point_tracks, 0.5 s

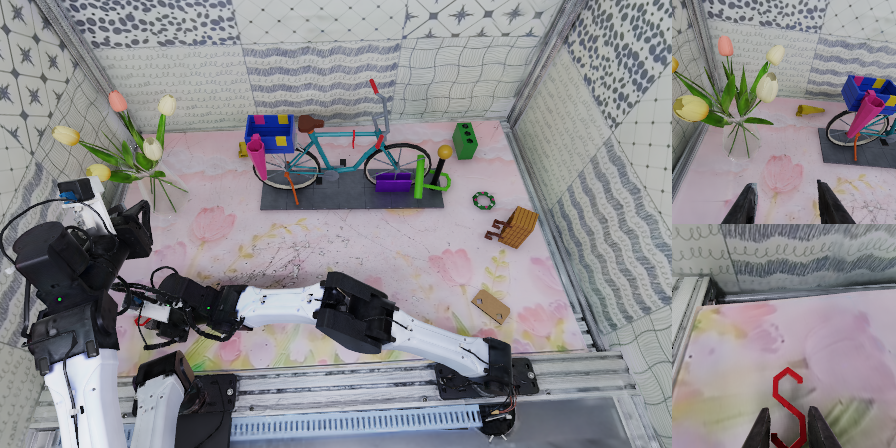R -396 207 826, -86 24 45, 3 -85 52, 21. L -348 -24 654, -2 -66 75, 99 -12 -8, 36. Camera 858, -1 -51 -86
0: (190.6, 312.0, 0.772)
1: (149.7, 329.1, 0.815)
2: (155.0, 310.6, 0.836)
10: (101.4, 261.6, 0.564)
11: (148.1, 207.9, 0.652)
12: (116.8, 211.9, 0.656)

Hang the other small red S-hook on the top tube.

0: (197.4, 309.1, 0.776)
1: (156.5, 321.0, 0.823)
2: (158.8, 311.8, 0.833)
10: (101.9, 261.1, 0.565)
11: (150.1, 209.4, 0.655)
12: (122.4, 212.2, 0.660)
